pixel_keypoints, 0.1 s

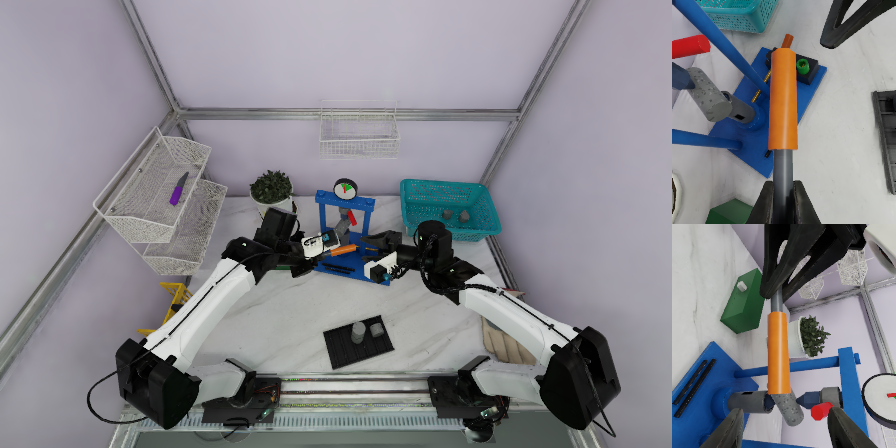R 81 67 738, -87 -13 48, -9 -91 -40, 56. L -44 86 744, 59 14 79, 28 89 -36, 12. Camera 869, 0 -63 -77

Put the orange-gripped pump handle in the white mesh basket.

R586557483541563488539522483 L442543437476545458473534451
